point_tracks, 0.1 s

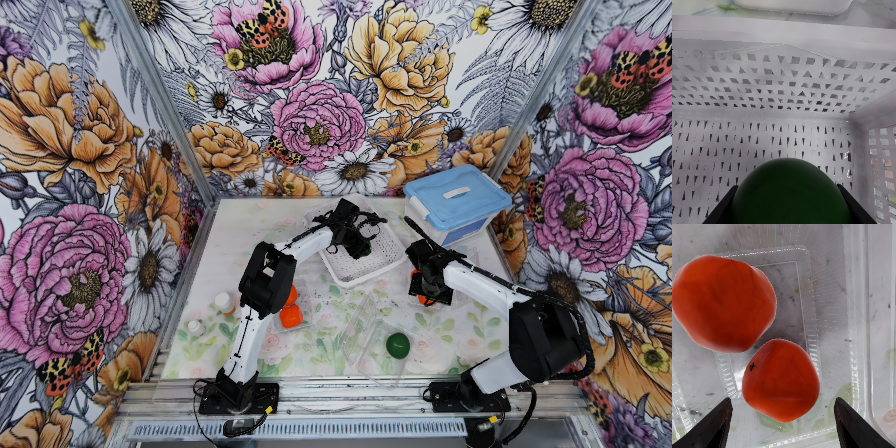R 292 219 889, 22 47 86, 92 19 -34, 72. L 93 73 989, 55 29 78, 47 67 -57, 65. Camera 886, 1 -64 -77
0: (432.5, 283.2, 0.786)
1: (414.8, 290.3, 0.904)
2: (445.2, 298.5, 0.873)
10: (344.6, 236.3, 0.895)
11: (369.4, 254.0, 0.964)
12: (356.5, 236.5, 1.013)

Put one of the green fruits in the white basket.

0: (431.7, 286.1, 0.811)
1: (414.1, 292.4, 0.930)
2: (443.6, 300.5, 0.900)
10: (344.4, 242.8, 0.921)
11: (366.2, 256.0, 1.000)
12: (358.4, 245.1, 1.030)
